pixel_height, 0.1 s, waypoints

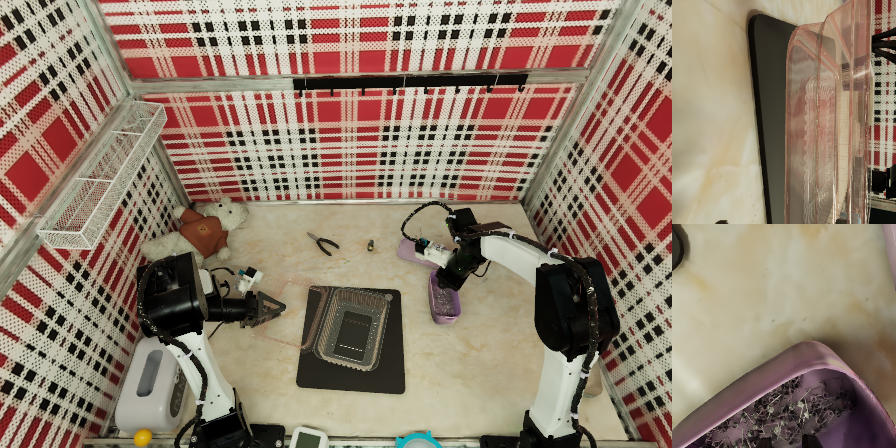R 264 835 521, -18 97 14, 63 1 78, 15. L -176 850 452, 91 39 17, 41 -91 -11, 47. Camera 899, -2 75 66, 100 3 0

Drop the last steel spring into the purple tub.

R443279086499500500501 L278311049500500500501
